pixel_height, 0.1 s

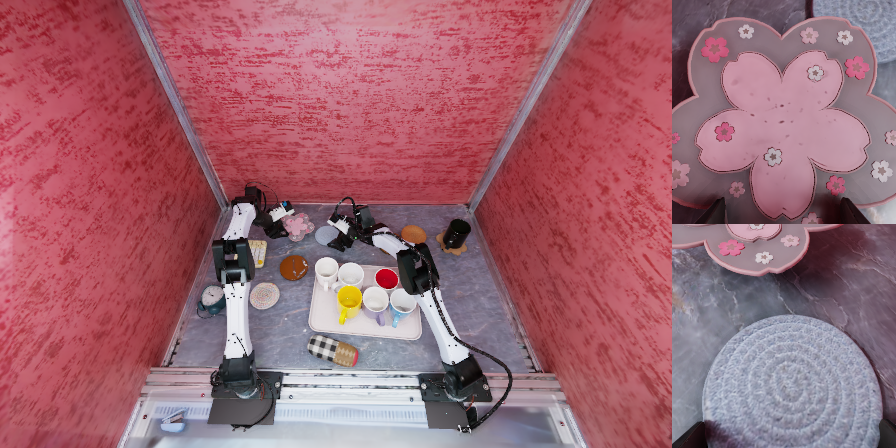R -10 915 702, -75 58 30, 36 -1 93, 95. L -223 870 705, 50 83 25, 48 -3 -88, 66. Camera 928, 0 76 64, 100 0 0

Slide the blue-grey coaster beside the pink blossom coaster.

R331239006497502500501 L283229061500500500497
